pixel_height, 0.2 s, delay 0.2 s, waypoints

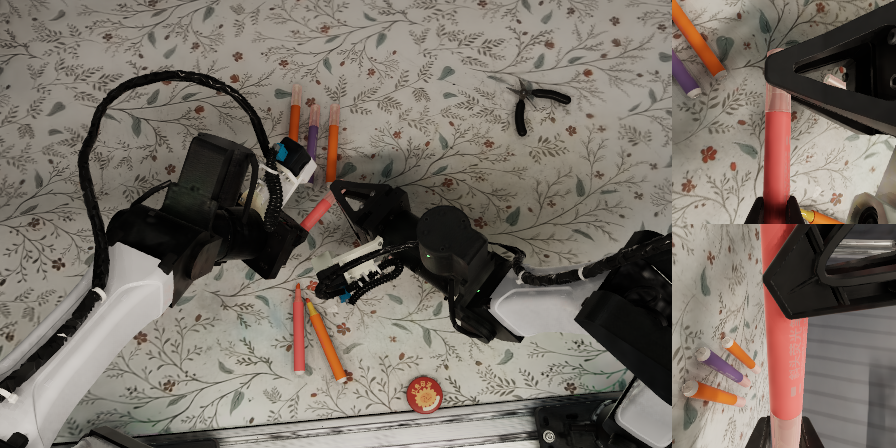R 4 742 272, -73 25 64, -19 -97 15, 14. L -56 735 216, 53 81 24, 73 -29 -62, 14. Camera 849, -1 96 30, 100 1 0

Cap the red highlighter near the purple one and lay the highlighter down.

R341194108500500499522 L295235114498499500486
